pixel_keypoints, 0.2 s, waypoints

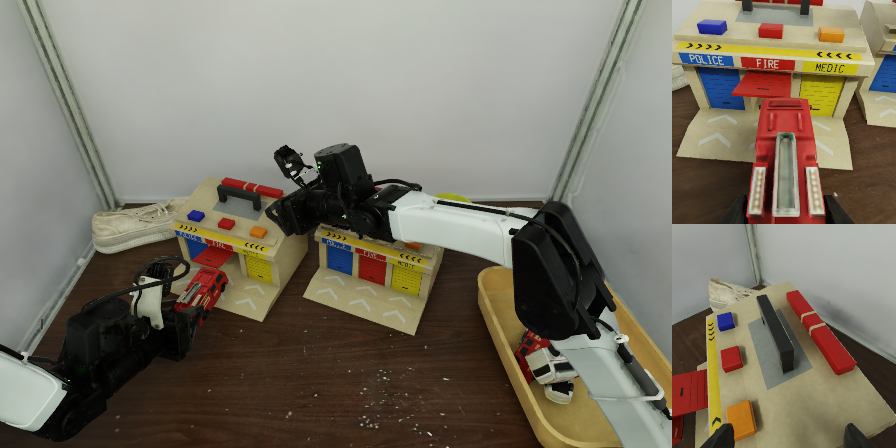R -97 -35 808, -70 -6 71, 65 -45 61, 60. L -254 144 735, 30 -31 90, 95 16 -27, 41. Camera 669, 0 -78 -63

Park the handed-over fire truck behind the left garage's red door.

R494471507433485505465455508 L300681536356631540346627525
